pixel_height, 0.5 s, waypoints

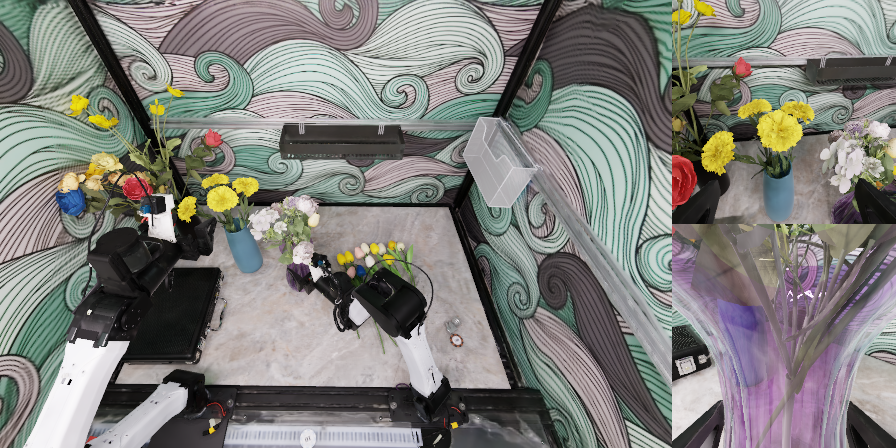R -115 759 499, -73 -4 68, 68 -1 73, 80. L -323 475 423, 14 16 98, 99 -2 -14, 92. Camera 886, 0 75 66, 100 0 0

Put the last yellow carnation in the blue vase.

R300262126500500500480 L193227406499504502501
